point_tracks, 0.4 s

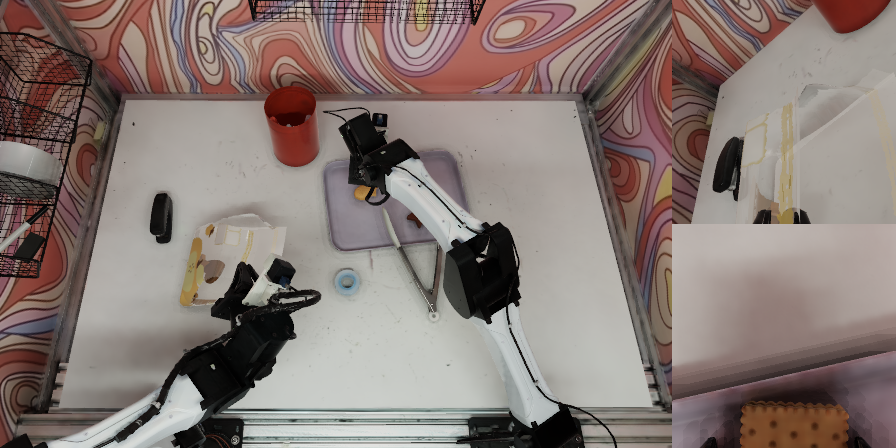R 82 -116 1015, 5 -8 100, 100 9 -4, 61. L -161 80 800, -20 -72 66, 74 33 59, 12. Camera 906, 0 -39 -92
0: (374.9, 170.0, 0.896)
1: (354.7, 170.3, 1.017)
2: (391.1, 173.4, 1.014)
10: (249.4, 329.6, 0.720)
11: (251.8, 272.0, 0.809)
12: (236.0, 267.1, 0.790)

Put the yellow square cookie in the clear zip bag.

0: (374.6, 171.9, 0.901)
1: (356.4, 173.1, 1.023)
2: (389.6, 175.8, 1.019)
10: (249.4, 329.6, 0.720)
11: (248.9, 271.1, 0.805)
12: (239.1, 268.0, 0.794)
